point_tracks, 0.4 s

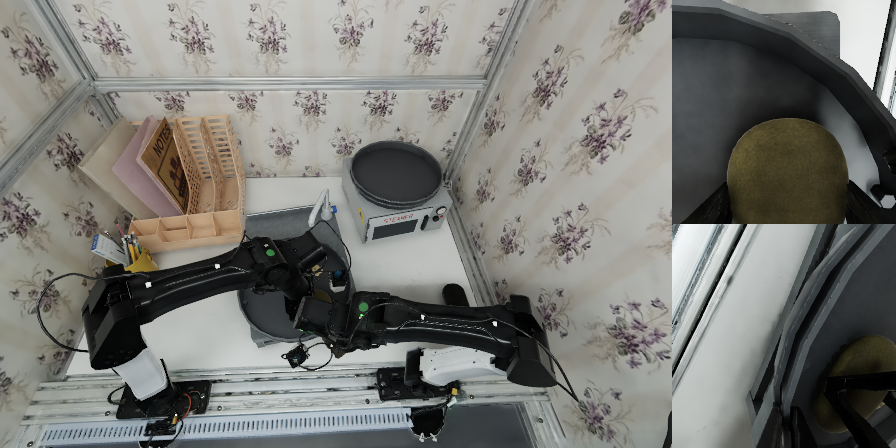R -20 244 720, -26 31 92, -53 -84 13, 5. L -61 195 762, 30 57 77, 19 75 -63, 68. Camera 844, 2 -62 -78
0: (341.4, 328.9, 0.610)
1: (330.2, 333.3, 0.718)
2: (324.6, 323.9, 0.721)
10: (291.3, 282.8, 0.670)
11: (313.7, 320.0, 0.735)
12: (308.7, 287.4, 0.790)

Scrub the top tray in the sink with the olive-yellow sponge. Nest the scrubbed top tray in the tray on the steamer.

0: (341.4, 328.9, 0.610)
1: (329.7, 332.3, 0.718)
2: (325.1, 324.7, 0.721)
10: (288.8, 274.4, 0.694)
11: (308.2, 302.1, 0.776)
12: (305.2, 285.3, 0.804)
